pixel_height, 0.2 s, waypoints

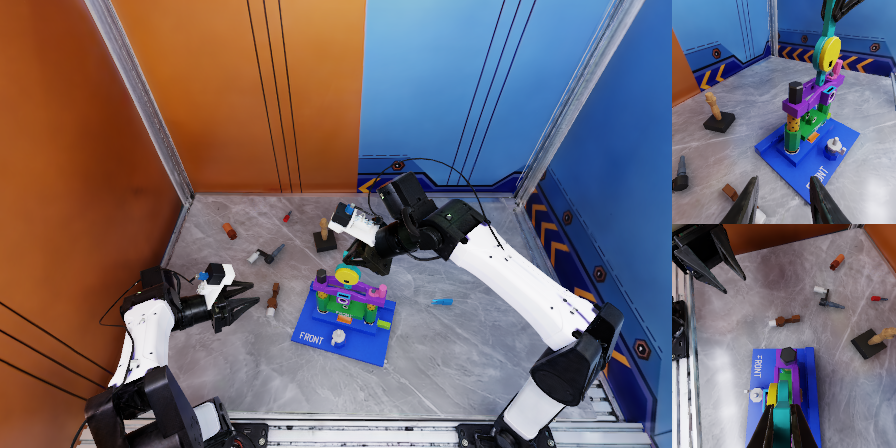R 24 583 417, -68 71 19, 28 1 96, 10. L -192 668 382, 86 25 45, 46 0 -89, 39. Camera 872, -1 75 66, 100 1 0

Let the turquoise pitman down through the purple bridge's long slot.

R349256287502500503490 L250294204500500500499
